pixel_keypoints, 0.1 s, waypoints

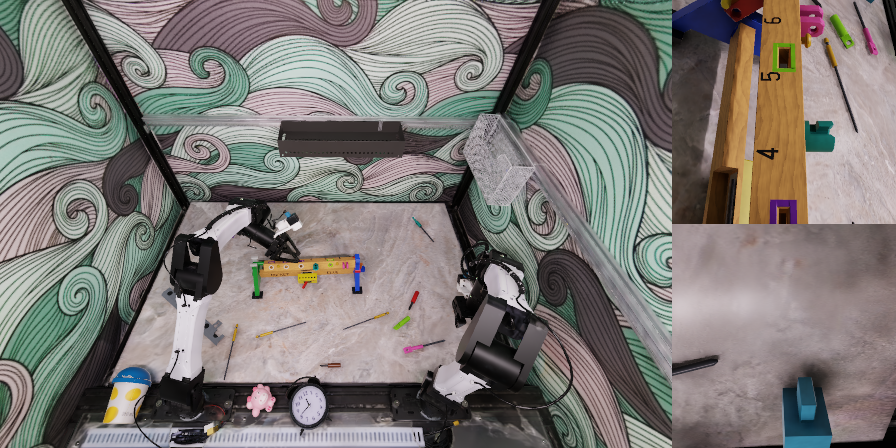R 375 283 820, 2 76 64, 100 -1 -2, 58. L -127 102 926, 82 54 21, 5 29 -95, 51. Camera 896, 1 -65 -76

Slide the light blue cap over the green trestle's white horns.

R648612498624655485648656487 L428518500459555495461540505
